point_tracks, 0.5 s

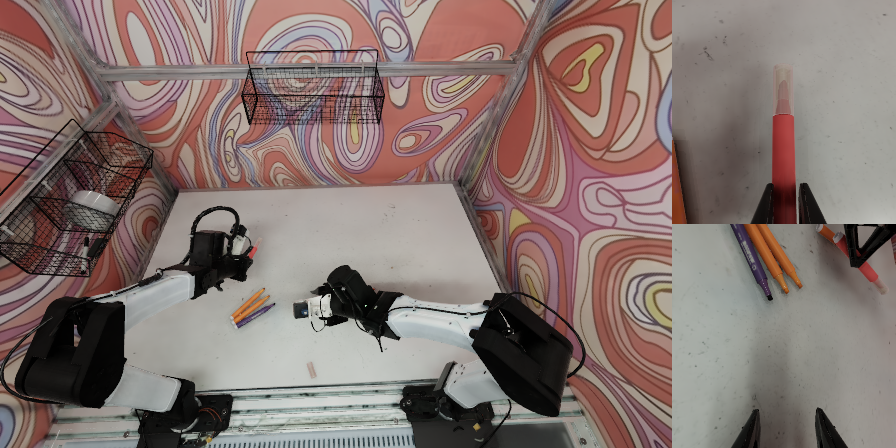R -54 198 749, -65 10 75, -7 -99 7, 36. L -267 111 848, 22 -3 97, 95 21 -21, 14. Camera 792, -1 -63 -78
0: (346.5, 304.2, 0.659)
1: (316.3, 309.8, 0.747)
2: (315.0, 288.4, 0.751)
10: (221.8, 268.4, 0.731)
11: (251.5, 262.6, 0.844)
12: (241.5, 259.9, 0.852)

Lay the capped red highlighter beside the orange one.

0: (340.6, 328.1, 0.623)
1: (316.6, 326.9, 0.725)
2: (322.8, 305.1, 0.736)
10: (216.1, 270.7, 0.773)
11: (235.1, 263.8, 0.893)
12: (228.7, 264.0, 0.893)
